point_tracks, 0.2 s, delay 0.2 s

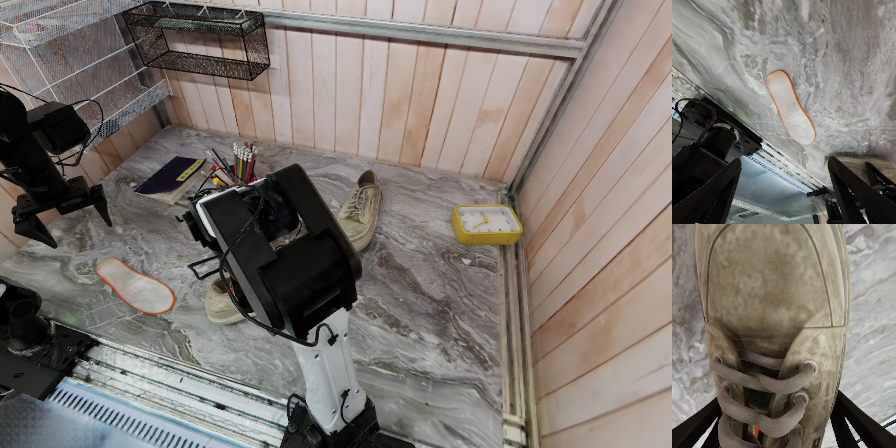R -151 132 687, 14 59 79, 40 70 -59, 88. L -487 12 645, 5 74 67, 82 -41 39, 92. Camera 636, 0 -68 -73
0: (240.0, 259.1, 0.592)
1: (254.8, 268.8, 0.719)
2: (269.2, 312.0, 0.655)
10: (39.8, 177.9, 0.565)
11: (111.8, 218.5, 0.667)
12: (45.8, 243.2, 0.623)

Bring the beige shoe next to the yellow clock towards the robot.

0: (241.2, 264.1, 0.599)
1: (259.0, 278.4, 0.716)
2: (267.4, 305.7, 0.677)
10: (39.9, 177.9, 0.565)
11: (112.1, 218.4, 0.668)
12: (45.3, 243.3, 0.623)
